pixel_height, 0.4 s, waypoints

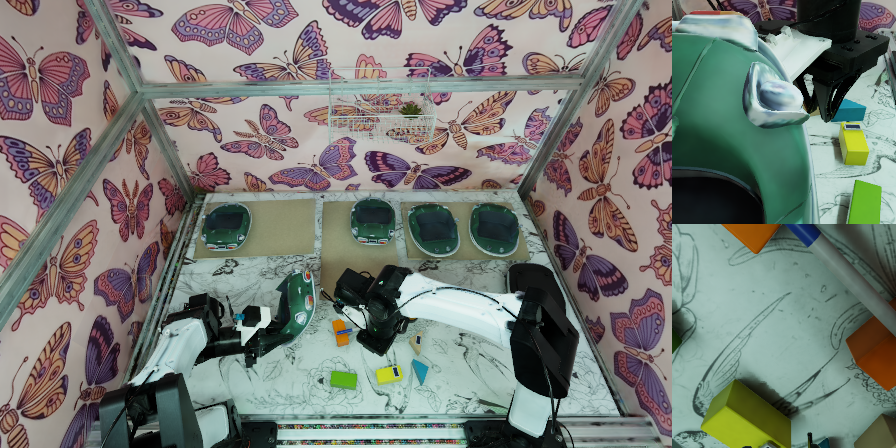R 82 793 296, 0 100 -2, 56 2 83, 24. L -118 722 293, 96 19 22, 22 0 -98, 19. Camera 883, -1 77 63, 100 2 0

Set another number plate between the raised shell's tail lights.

R392360084504568494501 L287333160500500500481
